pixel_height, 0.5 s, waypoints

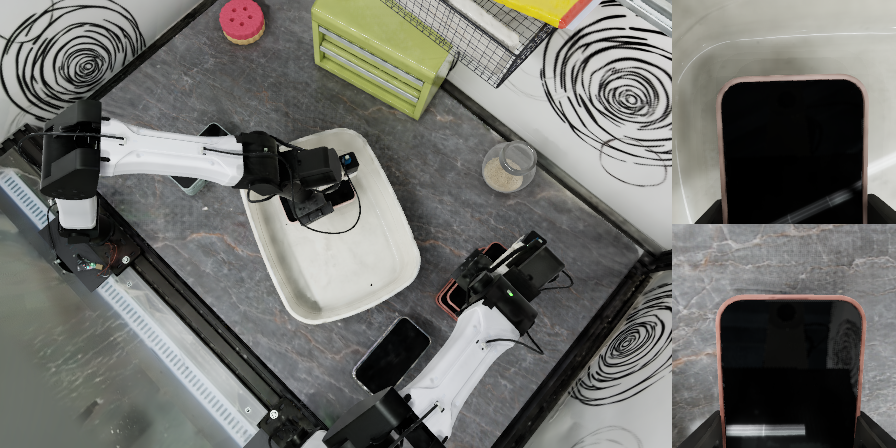R 281 818 97, 24 93 27, 73 0 -68, 74. L -41 852 274, 30 95 12, 39 -1 -92, 75. Camera 902, 0 97 24, 100 0 0

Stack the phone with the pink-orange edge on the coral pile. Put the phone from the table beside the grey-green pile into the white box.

R480282047497500503487 L319200018500500501487
